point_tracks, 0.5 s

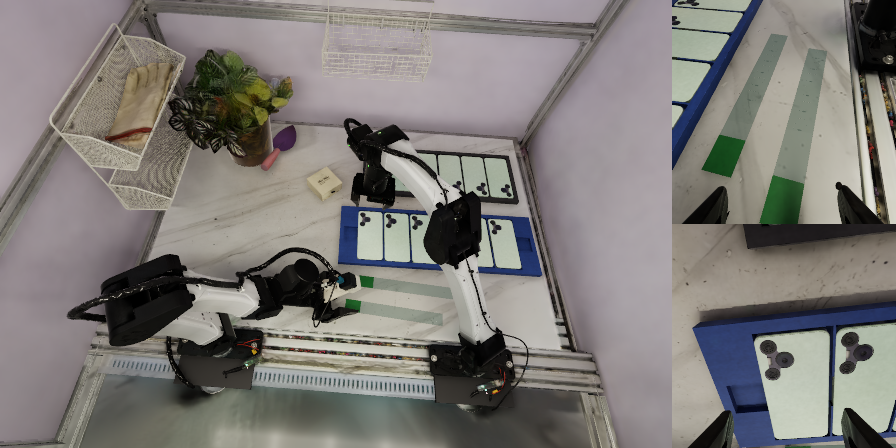R 96 -55 982, -3 50 87, 99 15 -6, 65. L 36 183 876, 84 18 51, 10 87 -49, 63. Camera 919, 2 -49 -87
0: (376.2, 177.4, 0.878)
1: (355.5, 201.8, 0.984)
2: (386.0, 206.4, 0.979)
10: (307.4, 294.3, 0.816)
11: (352.7, 315.2, 0.856)
12: (348.6, 282.4, 0.896)

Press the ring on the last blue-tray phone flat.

done
